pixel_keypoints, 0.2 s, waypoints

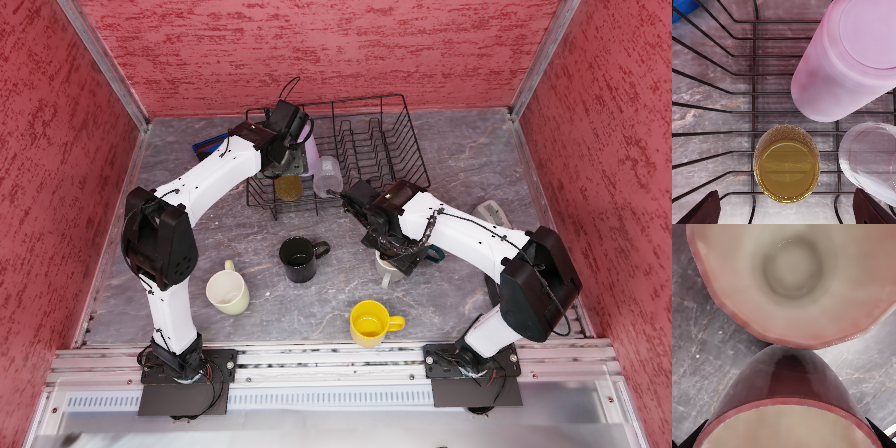R 128 70 856, 15 39 91, 75 55 -36, 81. L -129 -141 934, -4 -2 100, 99 -13 4, 78. Camera 889, -2 -50 -87

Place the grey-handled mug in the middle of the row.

R529491521513511511548531532 L441402500468409500425417500
